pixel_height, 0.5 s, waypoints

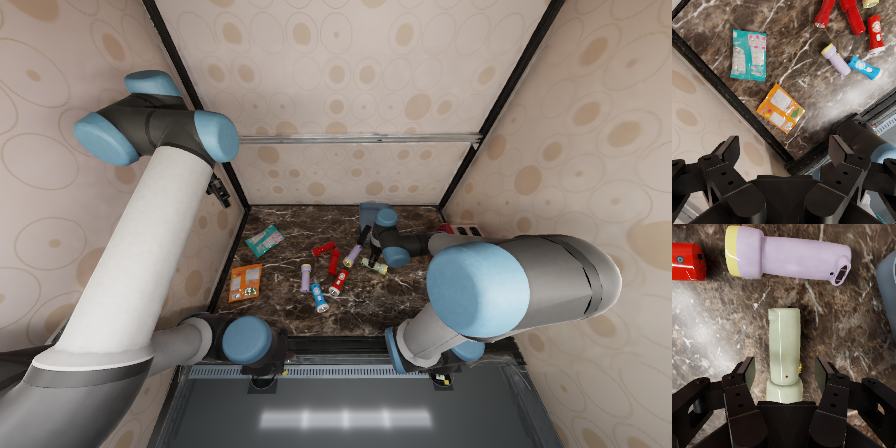R 176 814 472, 0 100 0, 47 0 88, 56. L -343 416 444, 0 100 0, 77 0 -64, 85. Camera 884, 0 77 64, 100 0 0

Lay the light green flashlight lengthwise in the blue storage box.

R373264026500500500499 L218198468
